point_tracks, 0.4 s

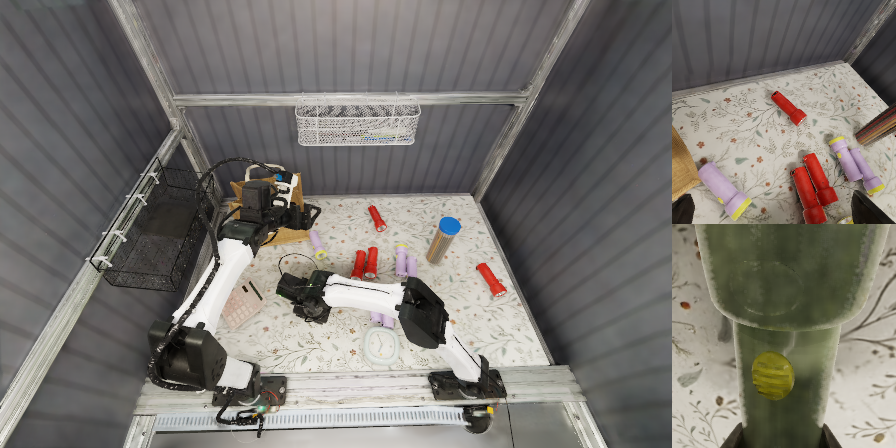R -76 282 861, -12 50 85, 95 30 -4, 35. L -90 -44 792, 57 -25 78, 82 18 -54, 88. Camera 903, -1 -62 -78
0: (313.7, 304.0, 0.758)
1: (303.5, 311.0, 0.862)
2: (320.0, 316.5, 0.859)
10: (273.9, 218.3, 0.699)
11: (319.7, 211.5, 0.763)
12: (291.3, 206.0, 0.822)

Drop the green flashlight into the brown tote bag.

0: (331.6, 294.4, 0.737)
1: (314.9, 293.0, 0.843)
2: (321.0, 293.9, 0.849)
10: (274.2, 225.9, 0.707)
11: (324.0, 221.3, 0.739)
12: (302.1, 211.9, 0.818)
